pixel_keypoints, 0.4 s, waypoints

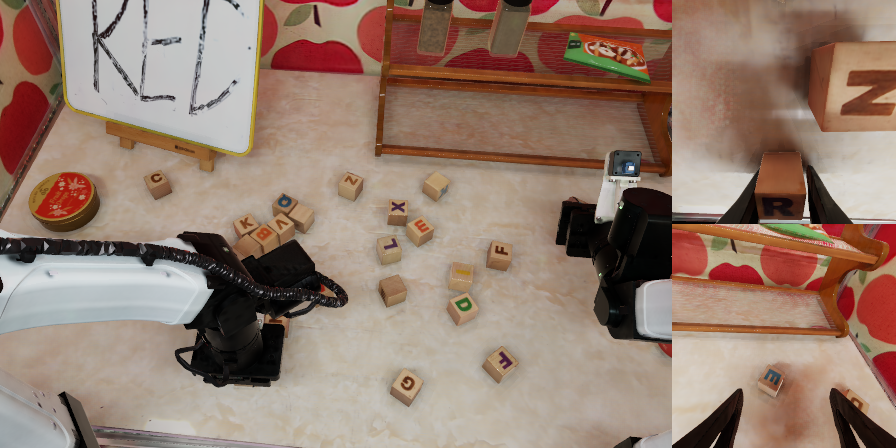R 375 -24 791, 24 -49 84, 97 7 -24, 77. L -115 195 719, -1 59 81, 100 5 -2, 33. Camera 712, 1 -59 -81

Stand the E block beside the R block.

R778541500737472496790477504 L400665499438727499385723500
